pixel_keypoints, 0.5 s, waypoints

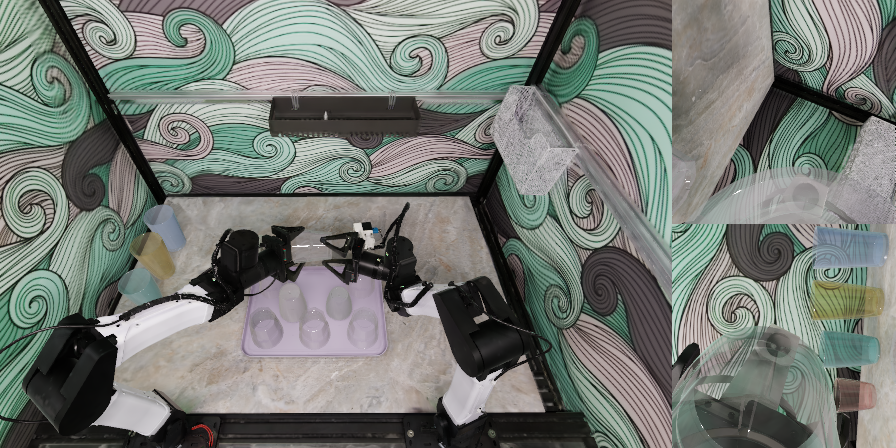R -24 68 827, -94 -25 22, 2 62 79, 96. L -86 52 826, 65 -33 69, -1 -91 -42, 82. Camera 877, -1 -65 -76

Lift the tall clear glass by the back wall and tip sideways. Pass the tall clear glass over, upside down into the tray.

R535558495486514487488553500 L426563501464509506466555498
